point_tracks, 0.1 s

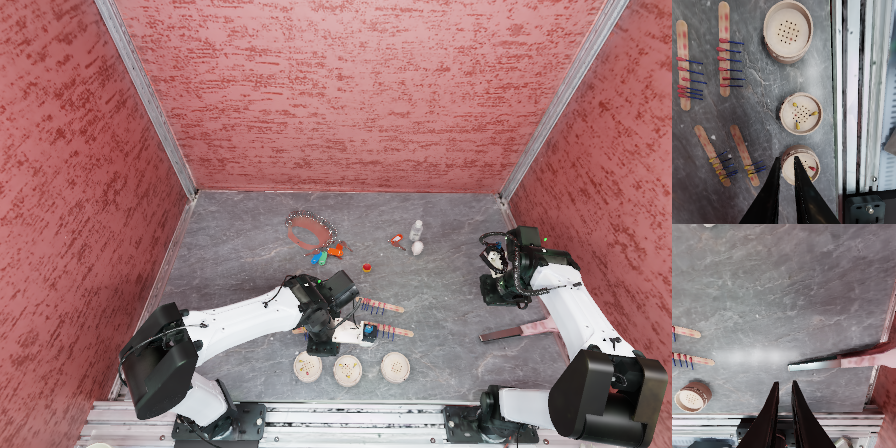R 383 184 820, -2 46 89, 100 2 1, 13. L -4 288 777, 25 66 71, -11 75 -65, 13. Camera 882, 1 -63 -77
0: (513.3, 283.6, 0.713)
1: (482.9, 297.8, 0.820)
2: (496.0, 298.0, 0.820)
10: (319.7, 323.5, 0.691)
11: (333.4, 353.1, 0.766)
12: (335.0, 339.2, 0.787)

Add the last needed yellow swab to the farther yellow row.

0: (513.2, 283.6, 0.713)
1: (482.7, 297.8, 0.820)
2: (496.2, 298.0, 0.820)
10: (323.3, 325.8, 0.684)
11: (340.1, 358.5, 0.750)
12: (345.5, 344.6, 0.769)
